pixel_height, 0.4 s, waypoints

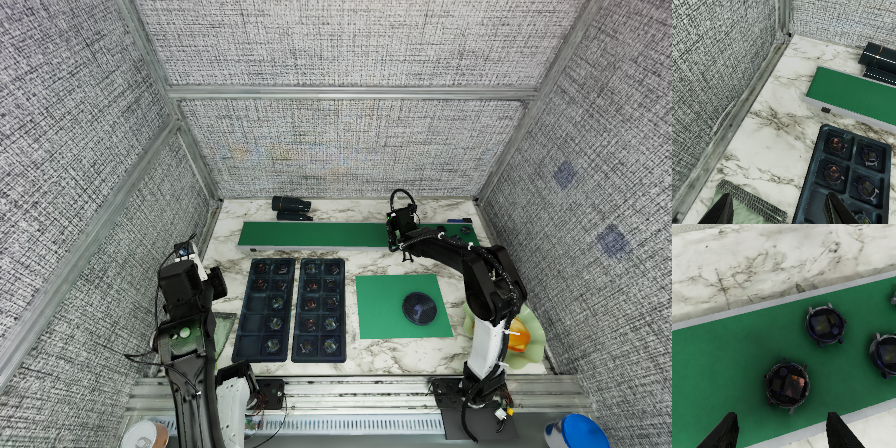R 252 798 612, 22 71 67, 96 -2 -29, 52. L -326 618 348, -32 54 78, 92 0 38, 52. Camera 885, 0 77 64, 100 -1 0

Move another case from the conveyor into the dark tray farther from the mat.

R407235071504507499501 L204275267500500500501
